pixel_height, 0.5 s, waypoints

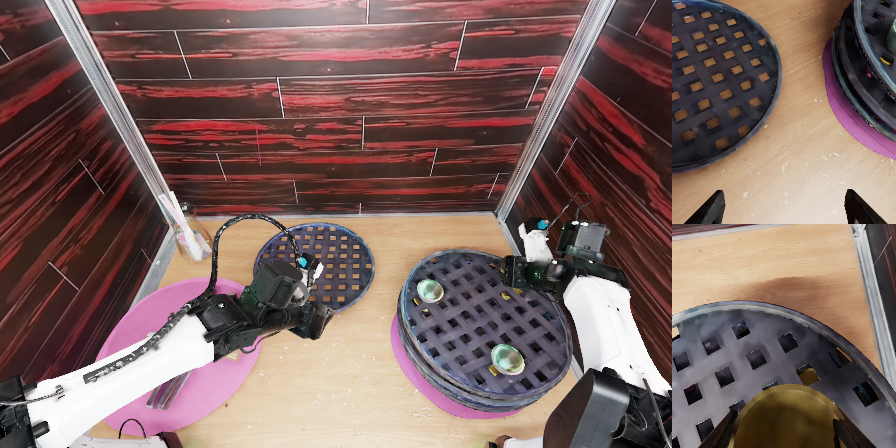R 389 603 434, -5 75 65, 99 11 -6, 58. L -61 608 350, 47 71 52, 83 -16 -54, 76. Camera 796, -2 71 70, 100 3 0

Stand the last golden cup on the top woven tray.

R517277157509505487498 L314307200501502499501
